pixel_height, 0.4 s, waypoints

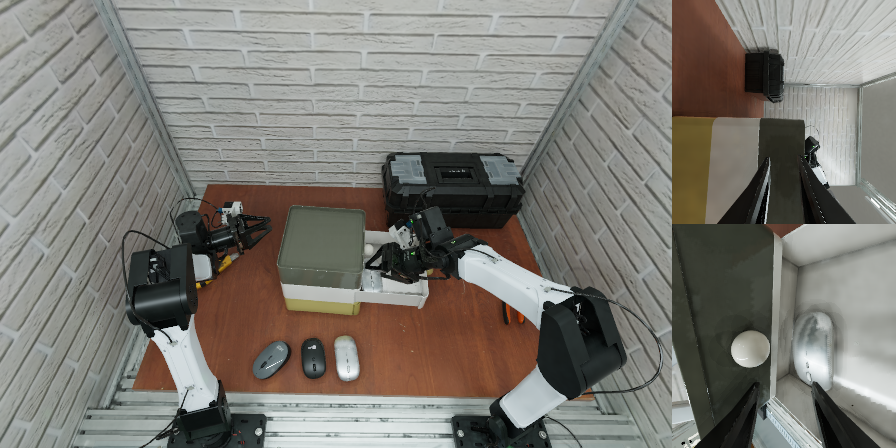R 111 720 451, -67 71 21, 73 69 2, 50. L -180 696 571, 91 1 42, -1 -100 3, 30. Camera 880, 1 77 64, 100 -1 0

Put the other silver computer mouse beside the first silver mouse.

R366268139508505503453 L266225185500499501499
